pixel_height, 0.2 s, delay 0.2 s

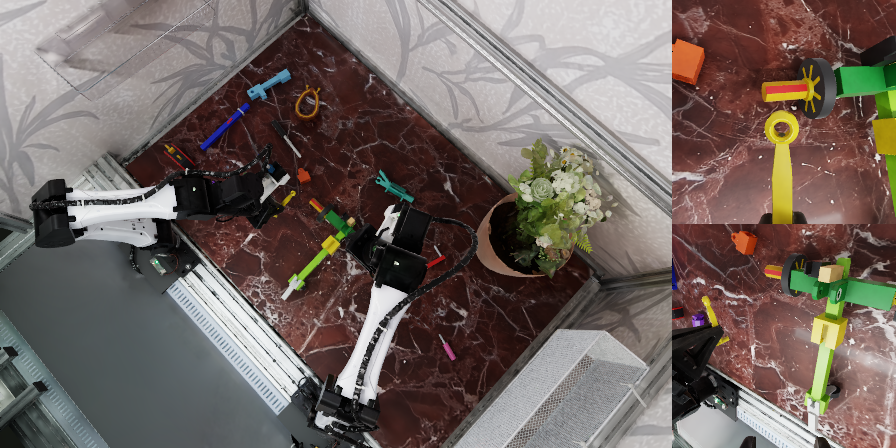R 40 918 161, -41 83 37, 65 55 -52, 25. L -141 1042 268, 60 79 13, 60 -33 -73, 7. Camera 1166, 0 98 21, 100 0 0

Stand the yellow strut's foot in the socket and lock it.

R346241272521465485499 L297216165521534472493
